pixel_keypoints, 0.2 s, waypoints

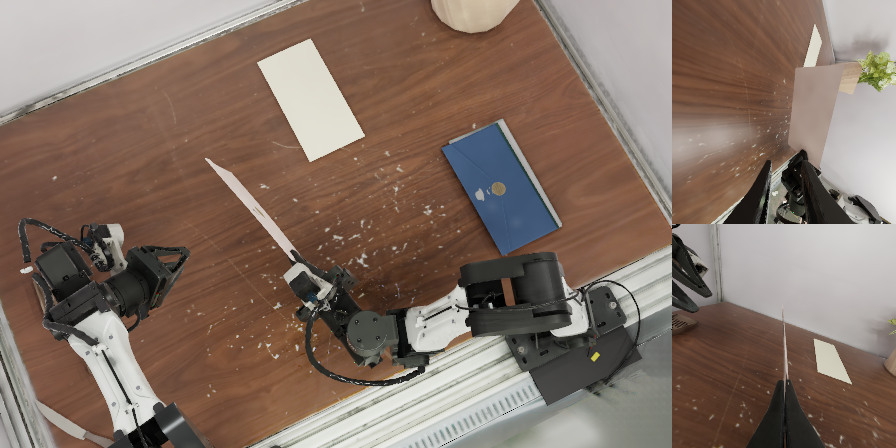R -63 55 1308, -62 -72 32, 74 -67 -8, 2. L -240 57 1275, 57 -37 74, 39 -67 -64, 32. Camera 1398, 0 -29 -96

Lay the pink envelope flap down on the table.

R507638501456557498464548503 L272640491334563489325597492
